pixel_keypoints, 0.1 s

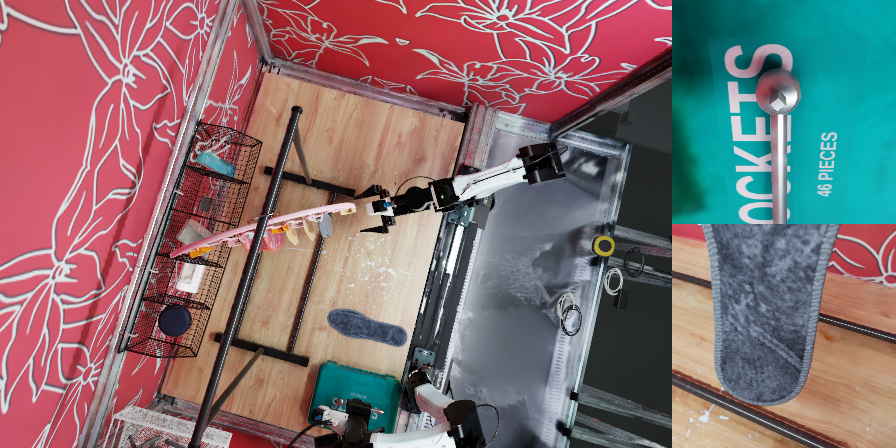R 73 -29 1162, -94 21 28, -19 -98 8, 93. L 51 535 1134, 1 9 100, 22 -97 9, 62. Camera 1314, 0 -10 -100

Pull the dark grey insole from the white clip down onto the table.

R566470492528516485519453486 L520809500521758500515806500
